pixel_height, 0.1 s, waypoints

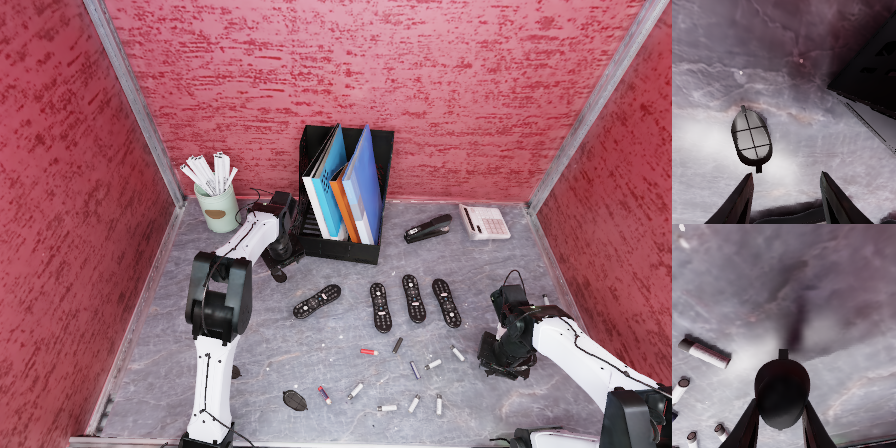R 366 861 301, -4 100 1, 90 3 -43, 32. L -120 857 575, 9 99 14, 84 -15 52, 53. Camera 910, 1 76 65, 100 -1 0

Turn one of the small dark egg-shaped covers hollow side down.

R489372019499509496496 L280272045485488507501
